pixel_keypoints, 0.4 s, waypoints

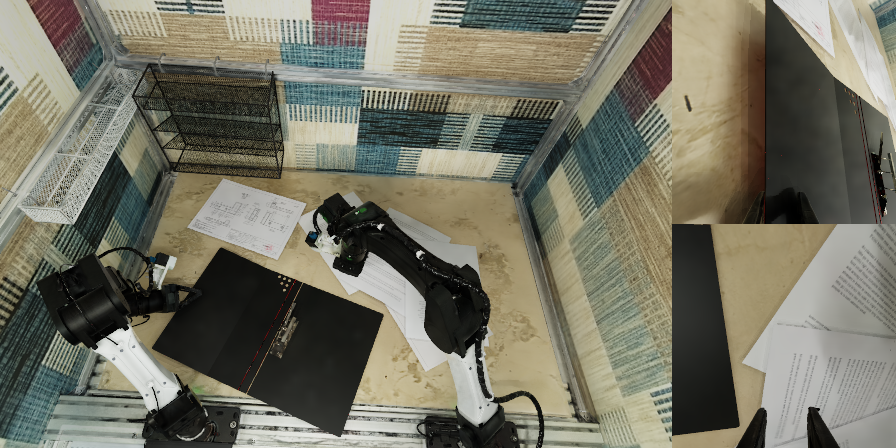R 36 101 974, -4 42 90, 38 -83 41, 25. L -369 182 1009, 75 -6 66, 64 -17 -75, 18. Camera 967, 3 -57 -82

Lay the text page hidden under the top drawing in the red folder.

R544548493530586492545567490 L311617500362603503358604497
